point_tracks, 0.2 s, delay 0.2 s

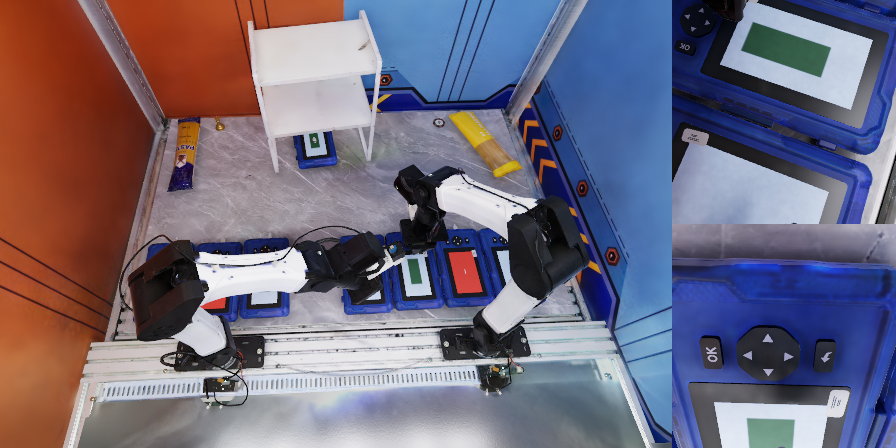R 203 63 937, 0 58 82, 100 -7 5, 10. L 86 126 861, 52 21 83, 40 80 -45, 0. Camera 912, 0 -50 -87
0: (426.8, 221.3, 0.839)
1: (411.5, 249.7, 0.936)
2: (423.3, 248.8, 0.937)
10: (348.0, 274.0, 0.761)
11: (375.5, 282.9, 0.856)
12: (371.6, 275.3, 0.865)

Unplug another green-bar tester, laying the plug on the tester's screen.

0: (427.8, 249.8, 0.825)
1: (412.8, 267.2, 0.934)
2: (420.8, 266.7, 0.934)
10: (337.8, 276.7, 0.759)
11: (365.7, 283.6, 0.856)
12: (360.9, 276.7, 0.865)
